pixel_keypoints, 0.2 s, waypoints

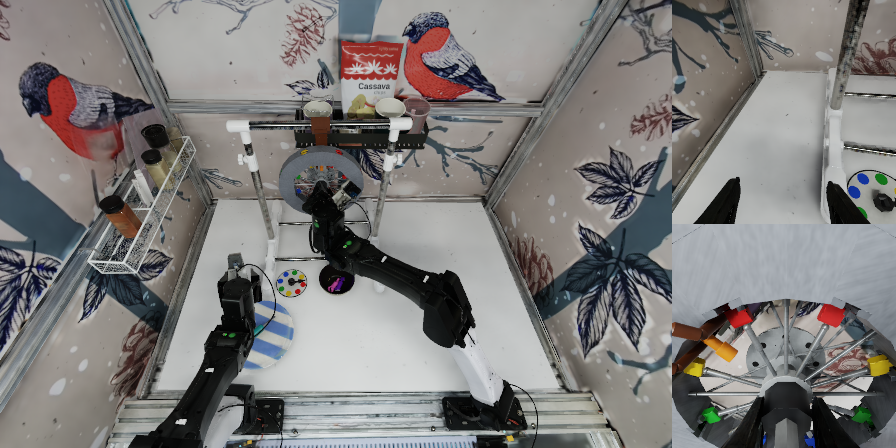R -38 -98 828, -5 -76 65, 67 45 59, 32. L -268 141 818, -30 -47 83, 95 -13 27, 58. Camera 894, 1 -63 -77

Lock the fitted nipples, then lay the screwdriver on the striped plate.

R488496501485446512490451489 L406620500420572501388579499
